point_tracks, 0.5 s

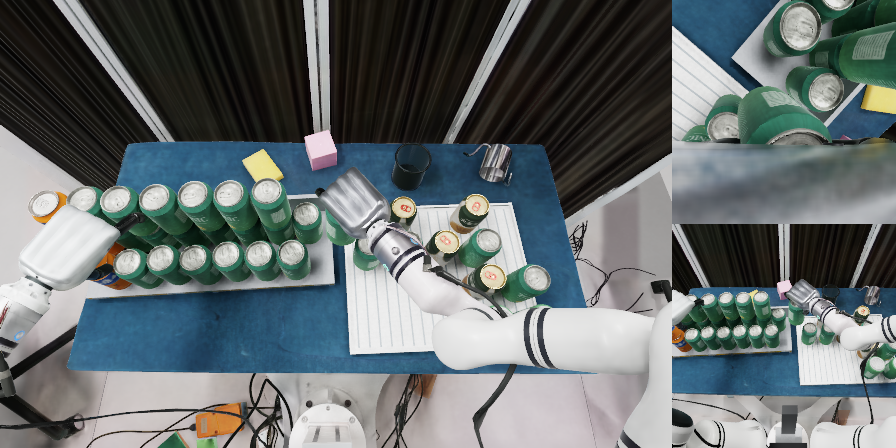R 16 -22 654, -21 24 95, -70 -71 3, 64, tips -27 84 132, -36 136 143, -42 84 99, -60 84 95, -65 80 62. L -350 33 585, 17 13 98, 56 -83 1, 85, tips 19 76 138, 31 149 143, 34 83 89, 46 79 72, 62 74 65. Camera 861, 0 -38 -93
0: (362.7, 189.9, 0.540)
1: (360.8, 228.3, 0.653)
2: (328.4, 195.8, 0.655)
3: (-0.027, 0.084, 0.132)
4: (-0.036, 0.136, 0.143)
5: (-0.042, 0.084, 0.099)
6: (-0.060, 0.084, 0.095)
7: (-0.065, 0.080, 0.062)
10: (52.3, 237.6, 0.468)
11: (140.0, 217.5, 0.586)
12: (103.6, 271.1, 0.585)
13: (0.019, 0.076, 0.138)
14: (0.031, 0.149, 0.143)
15: (0.034, 0.083, 0.089)
16: (0.046, 0.079, 0.072)
17: (0.062, 0.074, 0.065)

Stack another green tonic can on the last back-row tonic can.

0: (324.5, 172.1, 0.545)
1: (320.8, 200.7, 0.661)
2: (308.1, 185.7, 0.662)
10: (-0.8, 259.9, 0.458)
11: (99.4, 233.7, 0.577)
12: (59.3, 292.3, 0.573)
13: (0.019, 0.077, 0.138)
